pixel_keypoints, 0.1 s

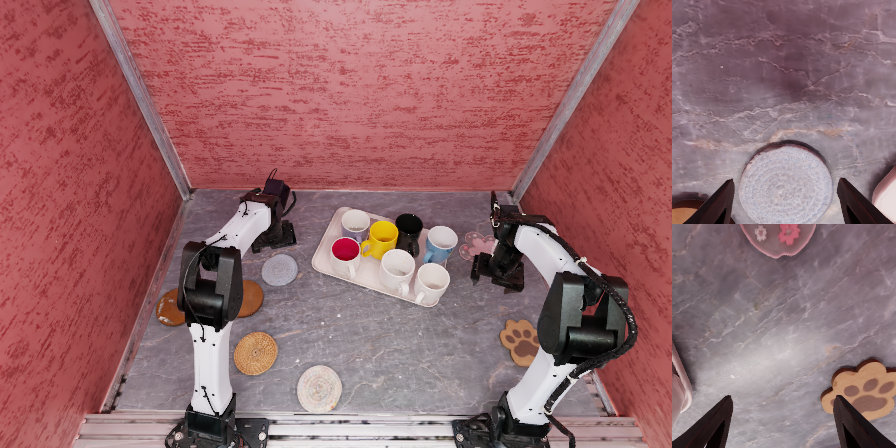R 405 161 904, 7 64 76, 93 24 -28, 75. L -178 62 1000, -8 41 91, 97 -19 17, 76. Camera 883, 1 -63 -77

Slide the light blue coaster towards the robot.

R667553500637585499671598501 L436508518453518521425528523
